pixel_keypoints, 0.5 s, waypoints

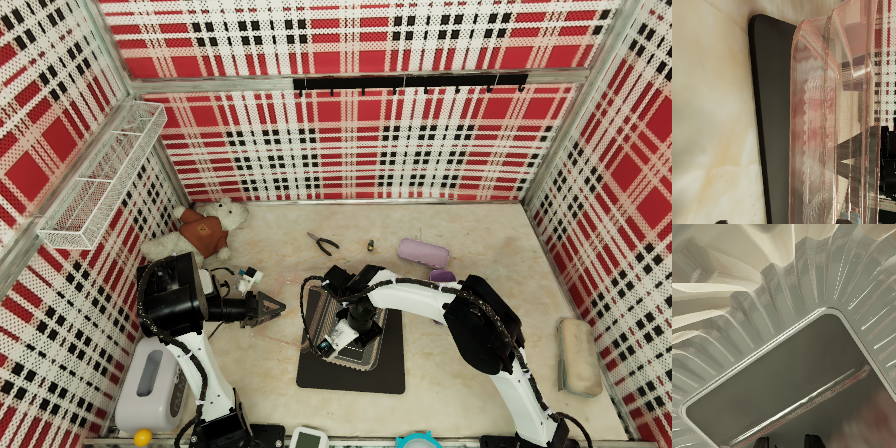R 50 293 910, -6 71 70, -62 -57 54, 17. L -152 226 940, 92 11 39, 38 -53 -76, 48. Camera 899, -3 -66 -75

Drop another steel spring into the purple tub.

R525636503523680505517669499 L395628500446621496439636503
